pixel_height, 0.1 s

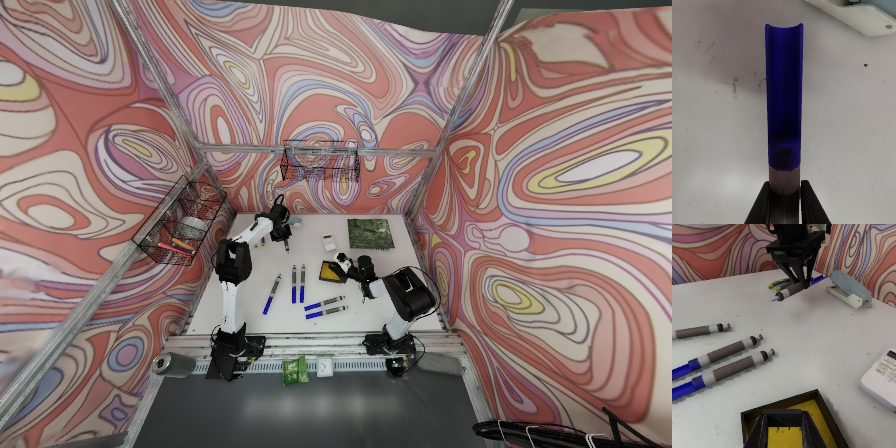R 2 812 442, -86 26 44, 46 -1 89, 24. L -256 840 621, 3 95 30, 94 -14 32, 18. Camera 921, 2 75 66, 100 -3 0

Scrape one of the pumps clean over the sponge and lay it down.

R334269090493502495476 L275237061496546516482
